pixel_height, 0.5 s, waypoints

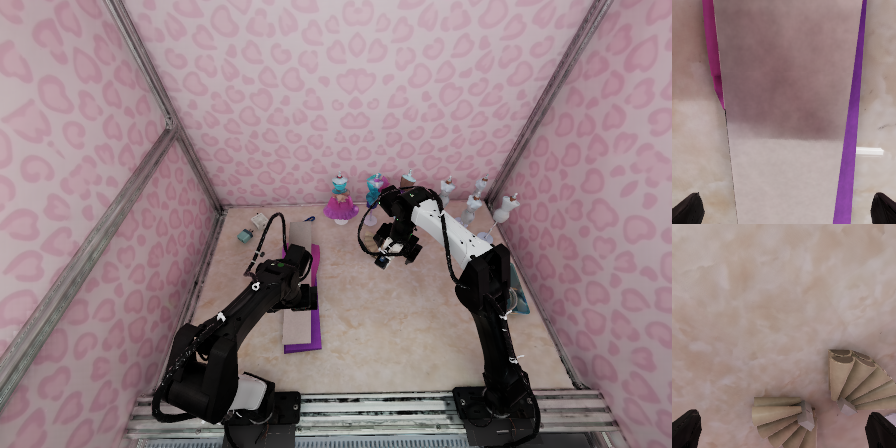R 166 750 504, -5 100 3, -80 -6 60, 93. L -141 791 350, -1 99 15, 100 1 6, 93. Camera 878, -2 77 64, 100 2 0

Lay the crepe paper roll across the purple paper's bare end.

R394259110491497495501 L295305087500500500500
